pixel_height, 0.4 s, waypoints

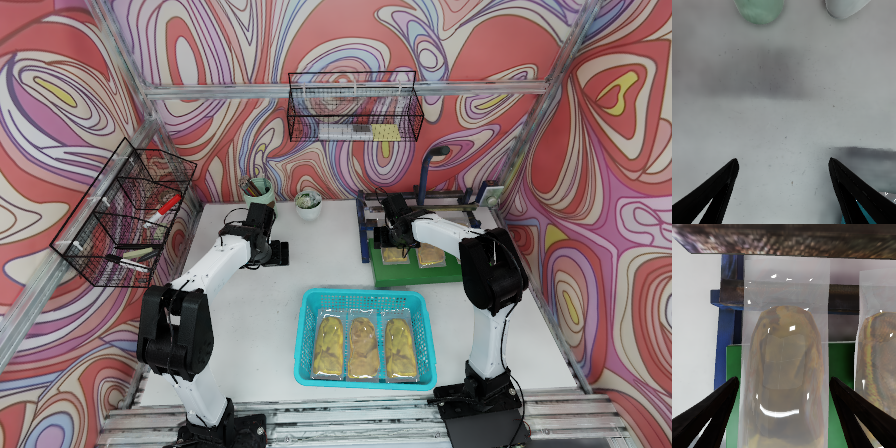R 175 804 627, -1 88 48, 100 0 3, 92. L -206 753 525, -3 91 42, 100 0 8, 92. Camera 880, -1 75 66, 100 1 0

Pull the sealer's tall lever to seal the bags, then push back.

R418199243535501501501 L267259127500500500501
